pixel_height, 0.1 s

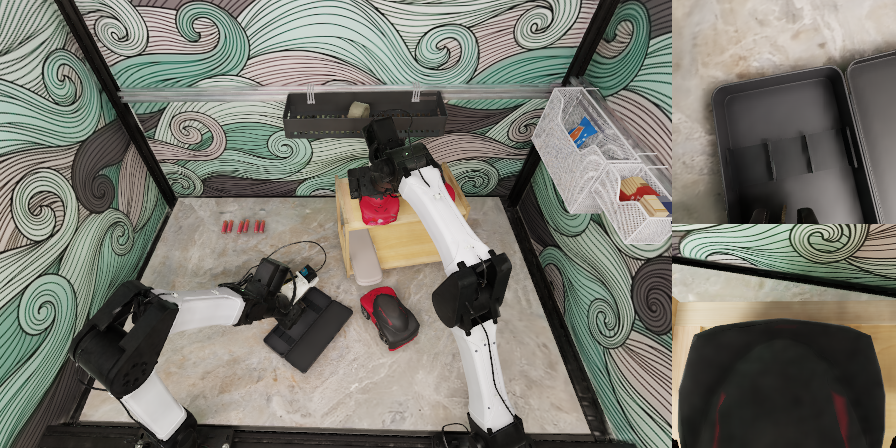R 76 592 644, -10 77 63, 99 1 15, 94. L -120 828 443, 42 83 37, 67 -1 -74, 15. Camera 859, -3 75 66, 100 4 0

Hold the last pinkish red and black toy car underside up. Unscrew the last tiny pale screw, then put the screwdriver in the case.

R376190253495500498501 L301308031500500500500
